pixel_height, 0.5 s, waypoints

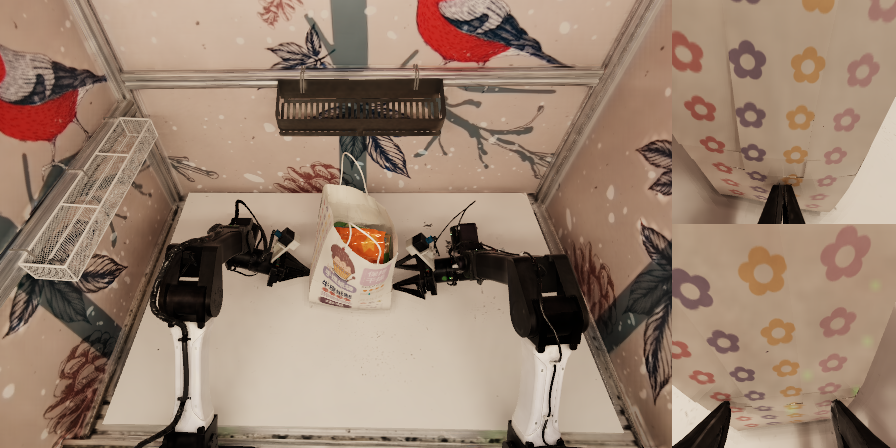R 139 841 527, -94 33 8, 15 20 97, 72. L -100 851 550, 94 33 -6, 2 -23 -97, 3. Camera 909, -2 77 64, 100 2 0

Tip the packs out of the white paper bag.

R395271096512494501499 L316263107518508490501
